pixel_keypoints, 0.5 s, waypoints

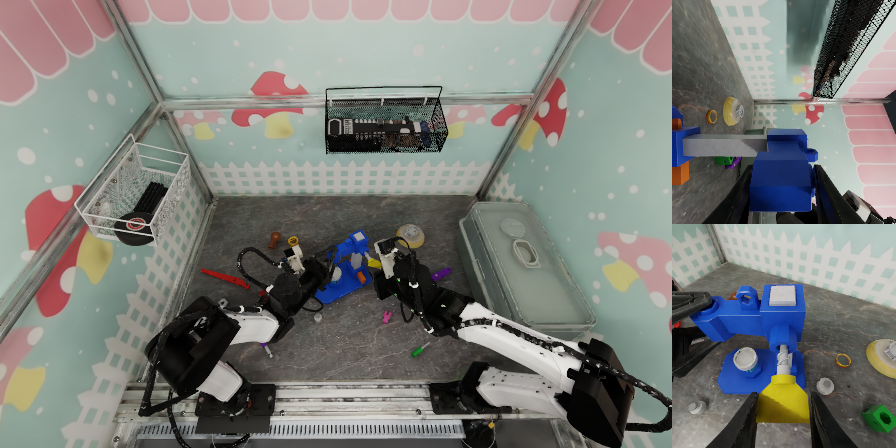R 111 118 790, -43 -30 85, 88 -37 31, 37. L -9 89 816, 60 -64 48, -1 -61 -79, 42. Camera 883, 0 -63 -78

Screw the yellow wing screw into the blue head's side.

R567595498533567500547557495 L469592498497539504497552490
